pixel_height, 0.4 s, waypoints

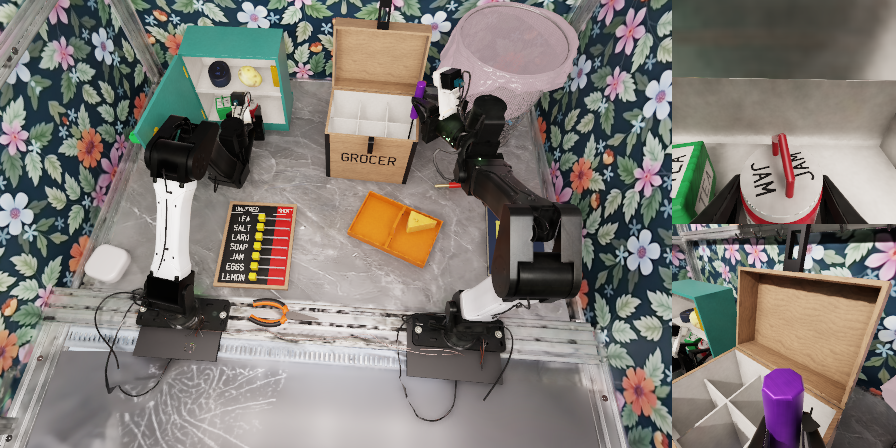R 182 624 622, -53 12 84, 84 0 54, 18. L -242 824 786, 4 10 99, 100 1 -4, 50. Camera 878, 0 89 46, 100 0 0

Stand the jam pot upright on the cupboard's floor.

R419098257496500509483 L249110053500500501510
